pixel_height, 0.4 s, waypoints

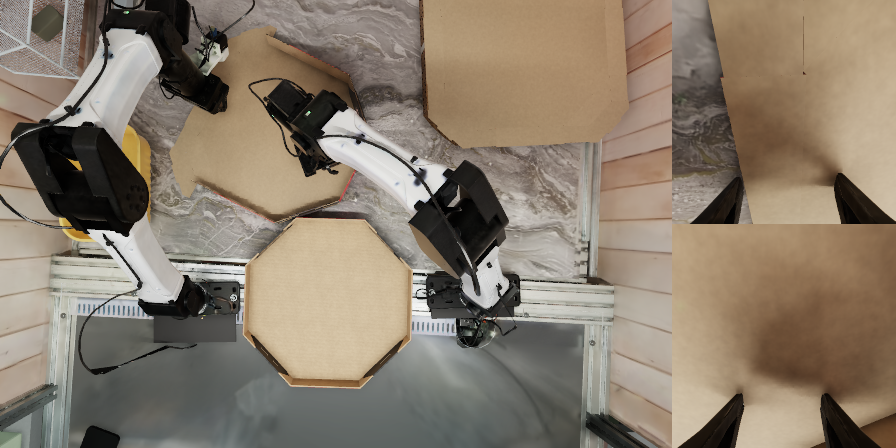R -25 724 156, 0 100 -1, 93 0 38, 59. L -281 725 286, 3 100 -1, 89 -3 -45, 65. Camera 739, 0 100 2, 100 0 0

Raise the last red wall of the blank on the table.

R325160005500500499501 L212103009500499502485
